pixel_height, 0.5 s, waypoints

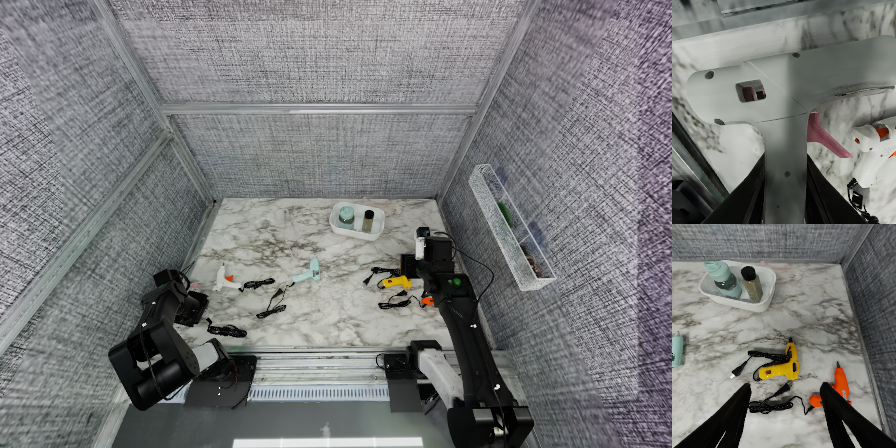R 253 673 396, 0 72 70, 100 0 0, 68. L -472 851 286, -8 99 15, 21 -13 97, 32. Camera 887, 0 78 63, 100 0 0

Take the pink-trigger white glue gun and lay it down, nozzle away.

R414260213500500501501 L204316020492498528468
